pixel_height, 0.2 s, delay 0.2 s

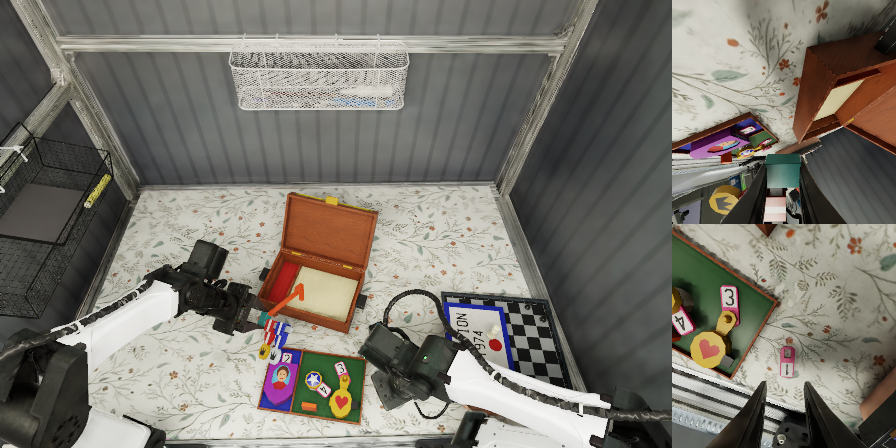R 111 815 247, -10 97 20, 91 1 41, 40. L -165 785 379, 62 78 9, 29 -34 89, 31. Camera 882, 0 77 63, 100 0 0

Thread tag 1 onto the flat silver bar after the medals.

R397390058497502496499 L261322091478498498469
